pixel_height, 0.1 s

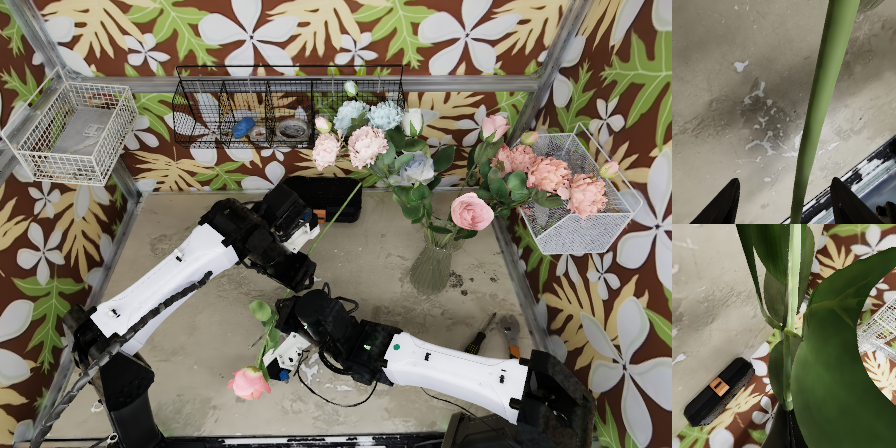R -108 682 336, -66 45 61, -61 -79 -8, 2. L -79 667 390, 30 94 16, 82 -17 -55, 64. Camera 899, 0 78 62, 100 0 0

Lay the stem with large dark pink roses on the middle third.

R281304217500500500498 L296277234500500500499
